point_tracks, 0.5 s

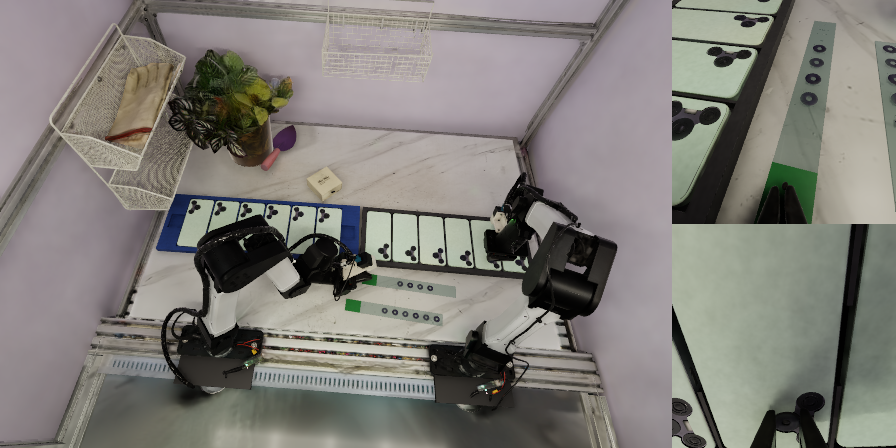R 432 90 984, -3 49 87, 99 13 -4, 13. L 83 144 962, 86 16 48, 10 87 -47, 2. Camera 919, 2 -49 -87
0: (512.6, 236.7, 0.880)
1: (486.5, 256.0, 0.985)
2: (498.6, 257.6, 0.984)
10: (327.9, 273.1, 0.904)
11: (367.3, 281.2, 0.956)
12: (366.1, 273.5, 0.967)

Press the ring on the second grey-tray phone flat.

0: (515.2, 232.9, 0.861)
1: (483.6, 252.6, 0.966)
2: (505.6, 255.3, 0.964)
10: (327.0, 274.3, 0.907)
11: (365.5, 282.9, 0.962)
12: (364.4, 275.4, 0.972)
